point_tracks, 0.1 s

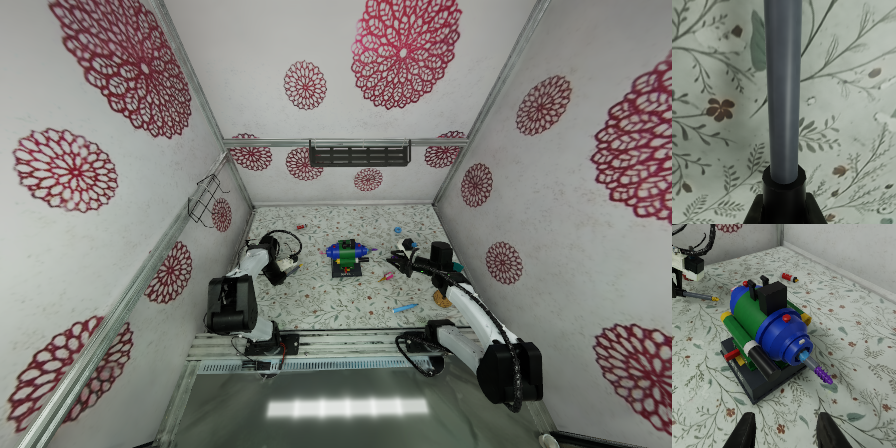R 226 132 789, -78 -16 61, 55 -63 54, 35. L -252 252 872, 5 64 77, 69 53 -49, 20. Camera 878, 0 -65 -76
0: (423.2, 265.5, 0.717)
1: (389.2, 261.9, 0.774)
2: (394.6, 252.0, 0.804)
10: (271.0, 268.1, 0.780)
11: (281.8, 283.7, 0.863)
12: (276.9, 277.6, 0.882)

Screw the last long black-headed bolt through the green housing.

0: (423.2, 265.6, 0.716)
1: (389.2, 261.9, 0.774)
2: (394.7, 252.0, 0.804)
10: (272.5, 265.6, 0.786)
11: (281.9, 279.3, 0.875)
12: (278.1, 277.7, 0.880)
